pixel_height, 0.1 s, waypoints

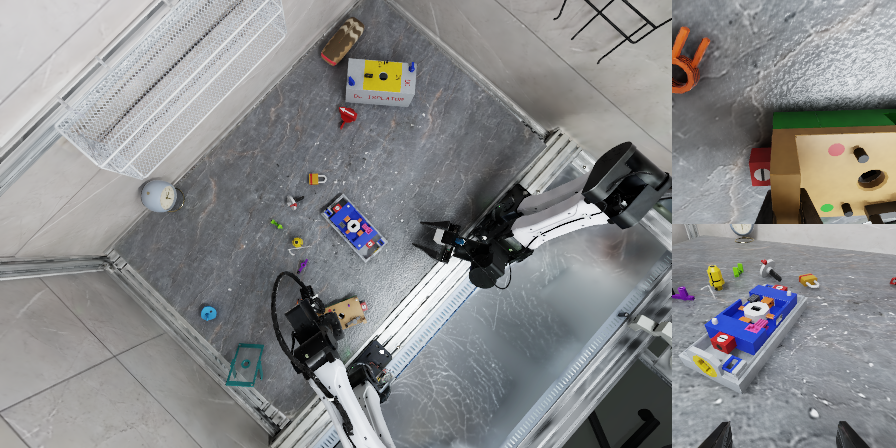R 229 856 34, -89 32 33, 35 0 94, 60. L -38 877 -209, 1 100 -3, 93 0 36, 12. Camera 928, 0 100 7, 100 0 0

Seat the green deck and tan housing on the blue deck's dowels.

R422235072501501500499 L321319049504499502493
